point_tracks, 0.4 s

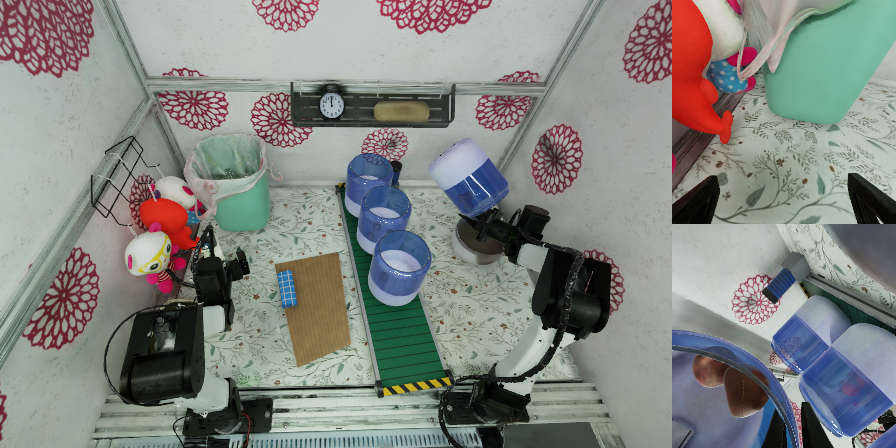R 387 -30 946, -66 -45 61, -43 88 20, 9. L -325 90 901, -24 -50 83, 96 -23 15, 91. Camera 888, 2 -62 -78
0: (503.8, 232.8, 0.873)
1: (467.2, 209.8, 0.943)
2: (462.3, 218.4, 0.949)
10: (219.9, 282.9, 0.802)
11: (242.1, 250.7, 0.909)
12: (202.5, 260.1, 0.893)

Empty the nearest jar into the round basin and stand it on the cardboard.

0: (503.4, 232.9, 0.875)
1: (466.2, 211.4, 0.947)
2: (462.8, 217.3, 0.951)
